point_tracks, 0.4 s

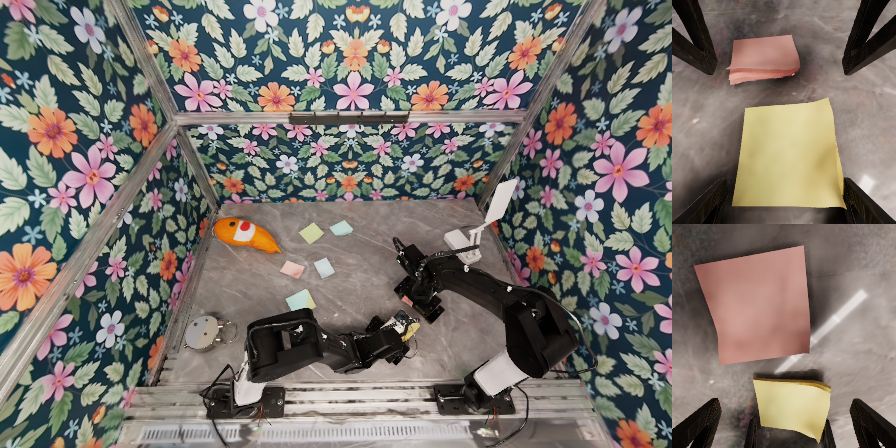R 242 259 871, 0 64 77, 66 58 -48, 93. L 183 332 866, 60 -3 80, 67 57 -48, 83. Camera 893, -1 -64 -77
0: (423.5, 289.8, 0.779)
1: (400.2, 295.0, 0.899)
2: (429.4, 321.5, 0.844)
10: (376.5, 347.0, 0.770)
11: (408.7, 345.3, 0.842)
12: (382.9, 319.9, 0.891)

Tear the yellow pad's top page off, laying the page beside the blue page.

0: (422.1, 291.3, 0.775)
1: (398.7, 296.3, 0.895)
2: (428.1, 323.0, 0.840)
10: (375.2, 348.5, 0.766)
11: (409.3, 344.1, 0.833)
12: (383.5, 318.8, 0.882)
